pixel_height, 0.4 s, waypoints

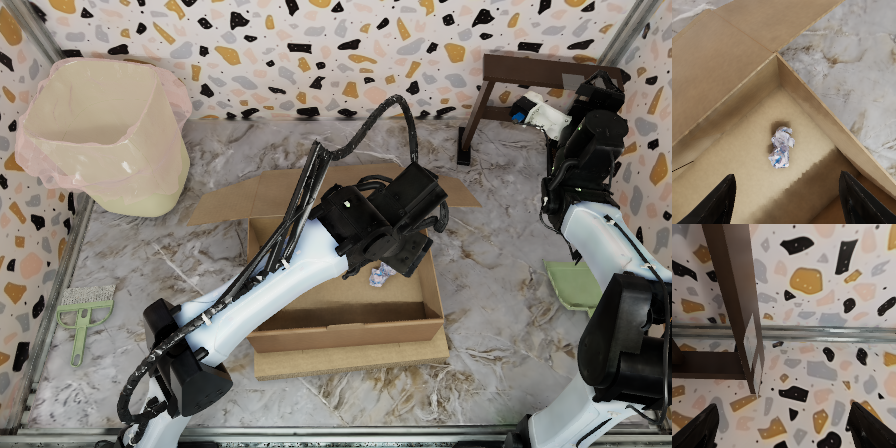R 438 563 563, 40 3 91, 0 -100 3, 88. L 97 647 326, 29 88 38, 79 0 -61, 68. Camera 850, 0 87 48, 100 0 0

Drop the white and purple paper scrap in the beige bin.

R585095282500499500501 L402236198510500489499
